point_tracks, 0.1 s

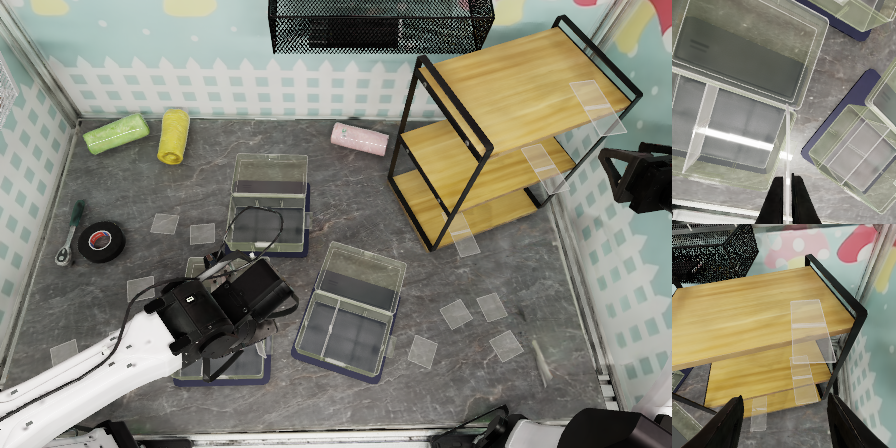R 409 -97 624, -25 -60 76, 97 -13 21, 61. L -141 164 732, 2 20 98, 92 -38 5, 7. Camera 863, 4 -47 -88
0: (702.4, 203.2, 0.533)
1: (603.4, 157.7, 0.616)
2: (651.2, 151.9, 0.633)
10: (231.5, 325.7, 0.614)
11: (257.6, 320.6, 0.732)
12: (242.5, 327.0, 0.731)

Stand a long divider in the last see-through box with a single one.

0: (706.8, 194.5, 0.537)
1: (607.8, 152.3, 0.623)
2: (656.9, 146.0, 0.638)
10: (222.5, 332.9, 0.624)
11: (243.6, 329.3, 0.742)
12: (232.3, 334.2, 0.740)
